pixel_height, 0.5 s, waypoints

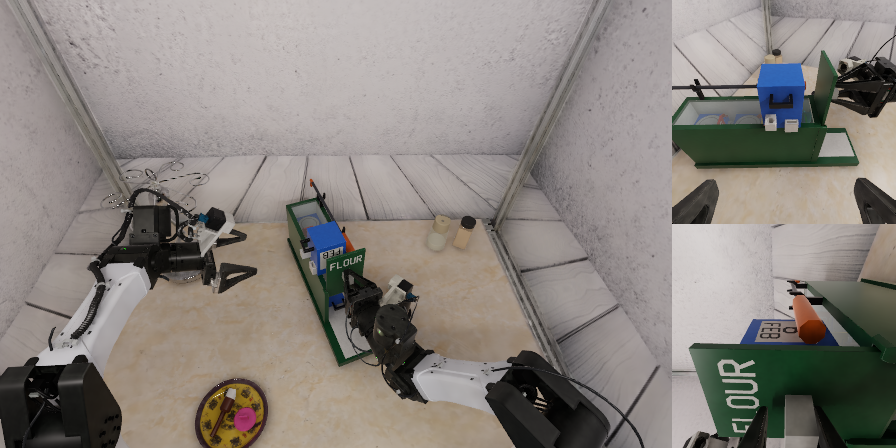R 42 653 463, -40 2 92, 0 100 -2, 30. L -180 588 478, 88 32 36, 38 0 -93, 94. Camera 863, 1 72 69, 100 -2 0

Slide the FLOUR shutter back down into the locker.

R349283195504501502492 L245254275500500500501
